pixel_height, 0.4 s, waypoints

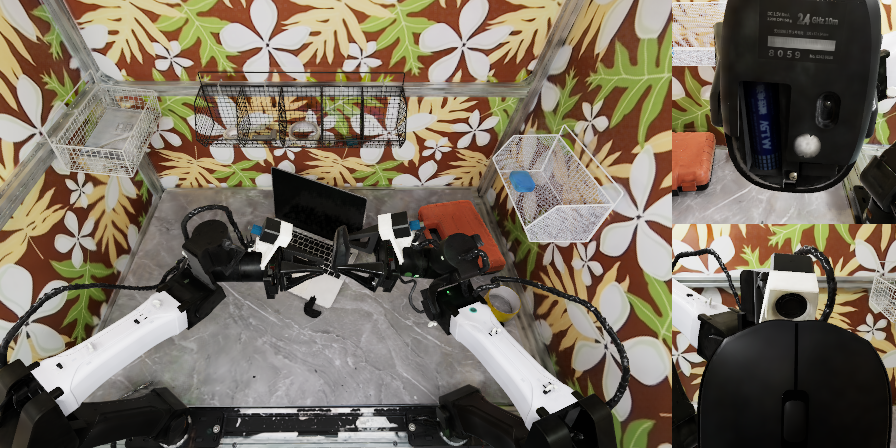R 15 501 331, -99 -13 3, 3 0 100, 56. L -33 538 330, 100 3 2, 2 -8 -100, 22. Camera 885, 0 78 62, 100 0 0

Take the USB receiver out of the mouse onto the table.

R344255384500500500459 L314263367505501495499
